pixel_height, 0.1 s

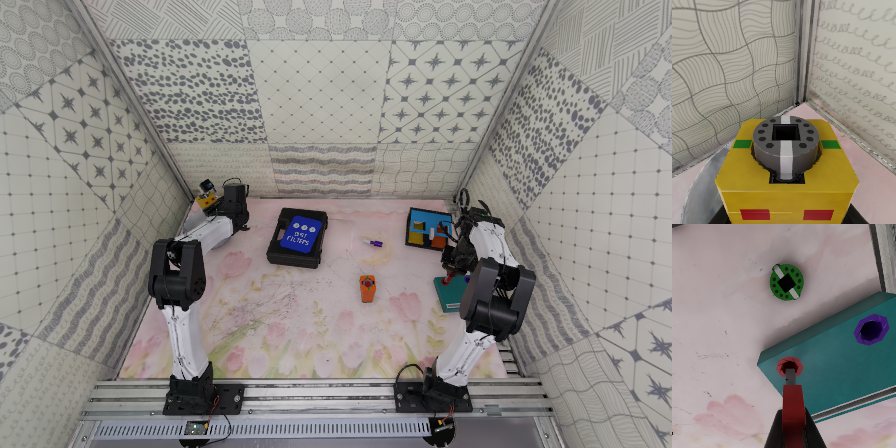R 375 787 437, 0 100 0, 90 0 -43, 11. L -436 723 661, -76 36 54, 59 3 81, 52. Camera 878, 0 78 63, 100 -1 0

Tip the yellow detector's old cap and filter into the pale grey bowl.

R451272091501499500489 L206216128485498502488
